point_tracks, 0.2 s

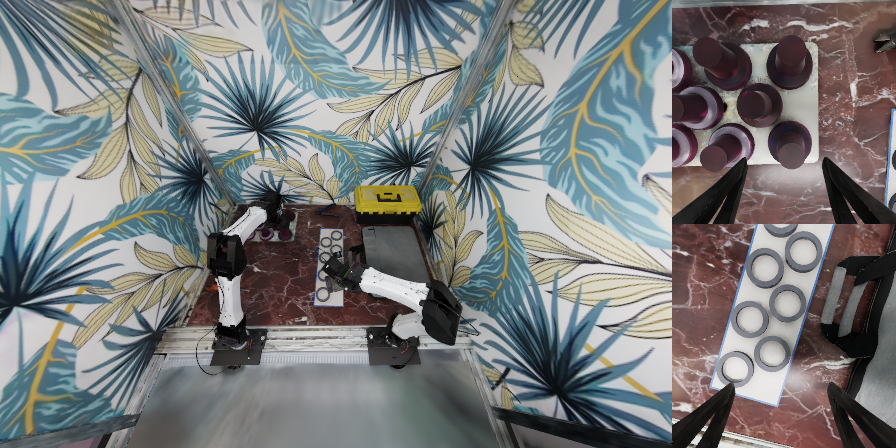R 21 244 815, -12 28 95, 96 -21 18, 93. L -291 7 992, -1 28 96, 100 2 1, 75. Camera 888, 2 -62 -79
0: (345.6, 280.6, 0.701)
1: (328.2, 284.0, 0.805)
2: (353.4, 277.1, 0.825)
10: (273.7, 218.1, 0.876)
11: (289.7, 225.4, 0.992)
12: (271.6, 225.1, 0.991)

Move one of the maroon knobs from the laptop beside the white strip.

10: (276.8, 221.5, 0.883)
11: (292.0, 227.8, 1.000)
12: (274.0, 227.4, 0.998)
